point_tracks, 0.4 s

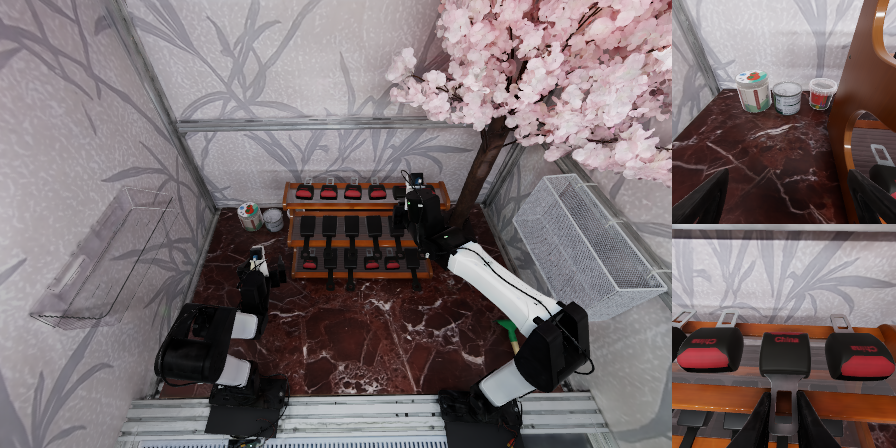R 197 -55 819, -3 -44 90, 100 -4 2, 22. L -230 120 928, -9 -58 81, 100 -7 7, 93. Camera 905, -1 -63 -77
0: (417.1, 223.2, 0.712)
1: (397.7, 205.0, 0.819)
2: (412.4, 204.4, 0.820)
10: (260.4, 289.5, 0.831)
11: (282.4, 259.8, 0.932)
12: (246.9, 262.5, 0.925)

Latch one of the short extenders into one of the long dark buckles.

0: (426.1, 239.8, 0.634)
1: (399.7, 218.7, 0.739)
2: (406.9, 217.2, 0.742)
10: (259.5, 296.3, 0.784)
11: (295.0, 274.9, 0.868)
12: (271.1, 265.7, 0.891)
